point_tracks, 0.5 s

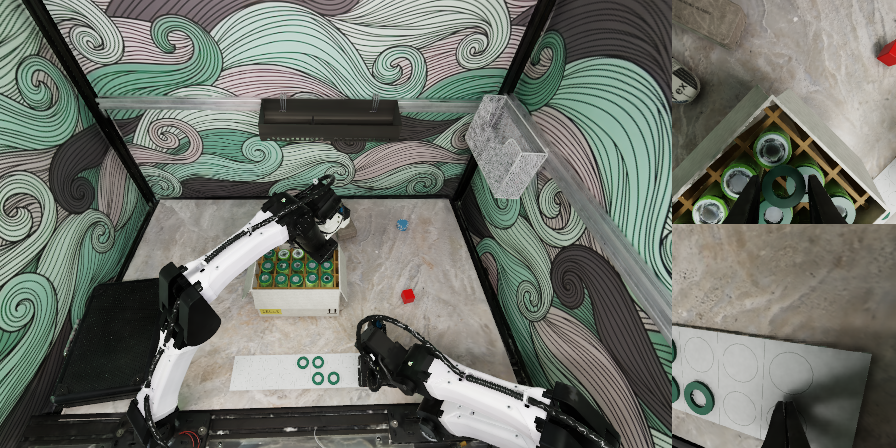R 75 369 802, -33 41 85, 95 12 31, 0. L -31 76 830, 24 41 88, 72 54 -45, 30. Camera 865, 2 -65 -76
0: (388.0, 369.6, 0.700)
1: (362.2, 370.7, 0.799)
2: (369.5, 370.5, 0.805)
10: (309.8, 235.7, 0.725)
11: (330.9, 258.7, 0.819)
12: (317.4, 247.5, 0.841)

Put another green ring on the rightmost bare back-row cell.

0: (392.3, 375.0, 0.703)
1: (369.6, 379.6, 0.801)
2: (377.0, 379.2, 0.806)
10: (308.2, 233.3, 0.724)
11: (329.6, 255.9, 0.819)
12: (316.6, 245.2, 0.841)
